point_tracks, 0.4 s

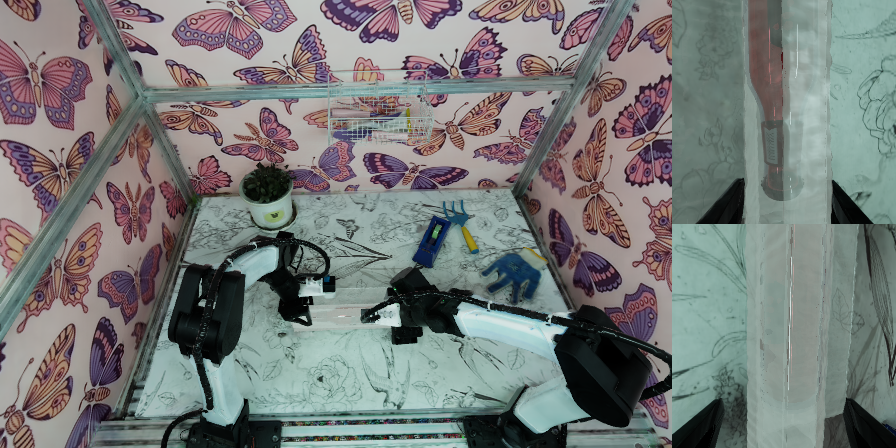R 139 235 878, -34 28 90, -5 -96 28, 82. L -72 236 903, 44 73 53, 0 59 -81, 56. Camera 889, -2 -64 -77
0: (416.3, 313.6, 0.770)
1: (392.3, 337.1, 0.863)
2: (388.4, 295.6, 0.892)
10: (285.1, 284.7, 0.839)
11: (307.7, 325.8, 0.872)
12: (309.5, 302.6, 0.933)

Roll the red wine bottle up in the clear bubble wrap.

0: (410.7, 321.4, 0.775)
1: (381.9, 332.0, 0.881)
2: (381.2, 291.1, 0.886)
10: (285.0, 282.0, 0.862)
11: (305.8, 327.1, 0.865)
12: (307.7, 310.3, 0.934)
